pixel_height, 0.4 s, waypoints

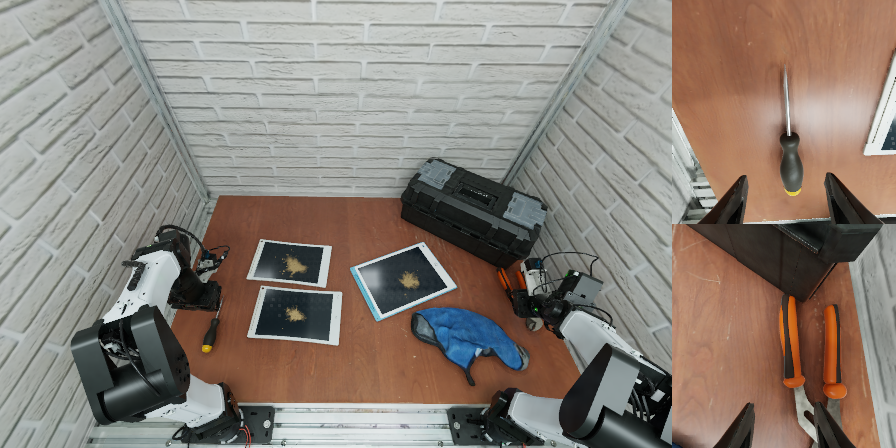R 521 729 343, 11 77 63, 99 -12 -2, 43. L -339 712 302, 1 100 0, 100 -1 -8, 56. Camera 800, 1 77 64, 100 -1 0

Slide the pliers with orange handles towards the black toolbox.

R513290026502499502499 L206307087500500500499
